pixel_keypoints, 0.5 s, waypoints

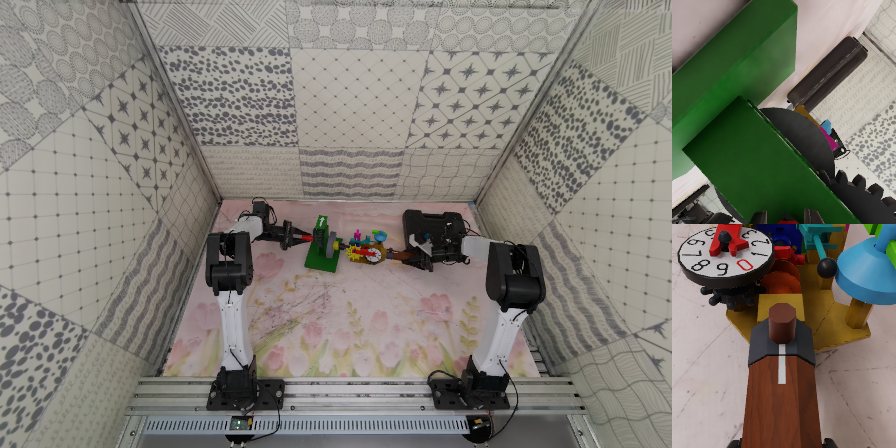R 250 118 969, -88 15 46, 20 -75 63, 32. L -107 49 992, 92 14 38, 18 -98 -8, 20. Camera 888, 2 -64 -77

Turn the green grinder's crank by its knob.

R605544500569552511570545490 L438515494471517495470525494
